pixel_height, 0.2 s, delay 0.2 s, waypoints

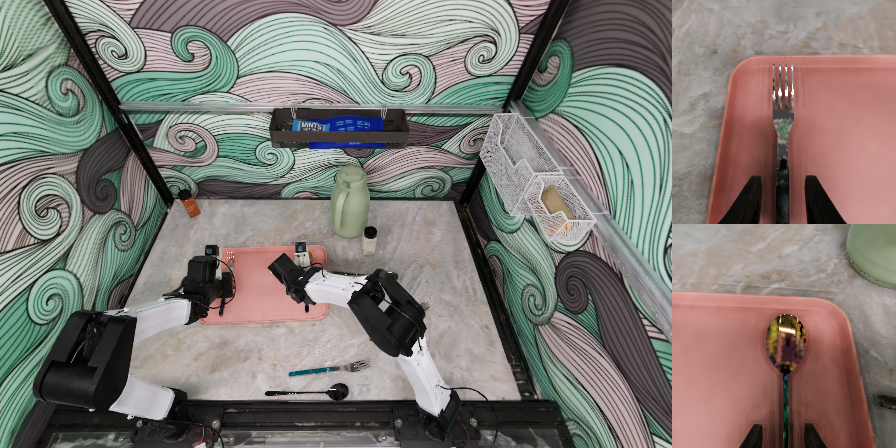R -87 850 501, -2 76 65, 100 -3 7, 32. L -333 827 481, -4 70 71, 100 0 6, 32. Camera 877, 1 76 65, 100 -1 0

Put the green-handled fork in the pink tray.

R311267087496518502501 L224276100495512501501
